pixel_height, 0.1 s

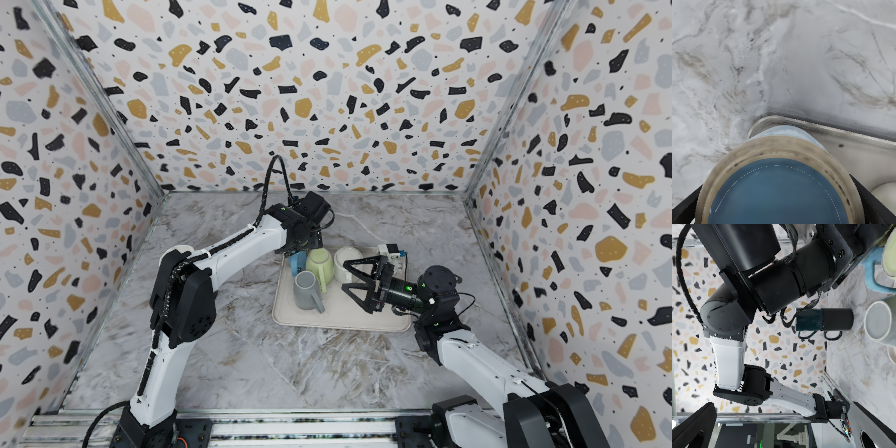R 37 564 322, -94 0 33, 0 100 -1, 94. L -98 697 514, -11 86 50, 98 1 19, 84. Camera 792, 1 77 64, 100 -2 0

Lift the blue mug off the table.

R348277228500500500501 L297238109500500499459
